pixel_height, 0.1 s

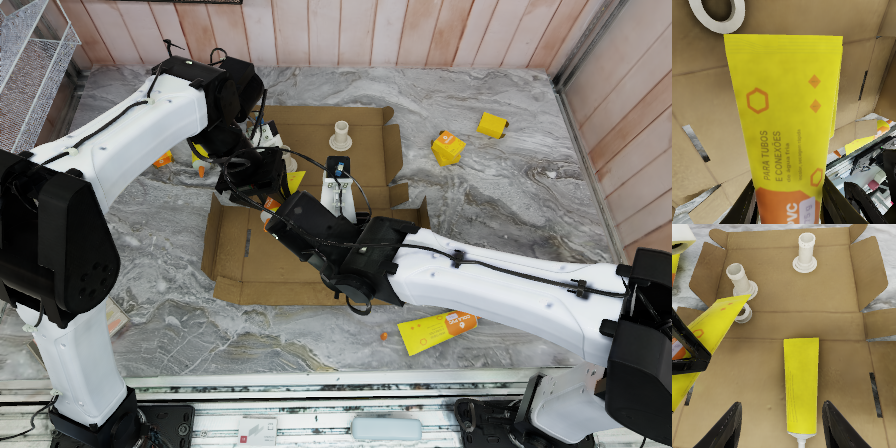R 8 579 298, -9 72 69, 100 8 5, 57. L -81 589 338, 43 88 -18, 90 -44 -4, 40. Camera 702, 3 89 45, 100 -3 0

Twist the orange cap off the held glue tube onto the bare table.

R318227135520525508501 L286201119494496496490
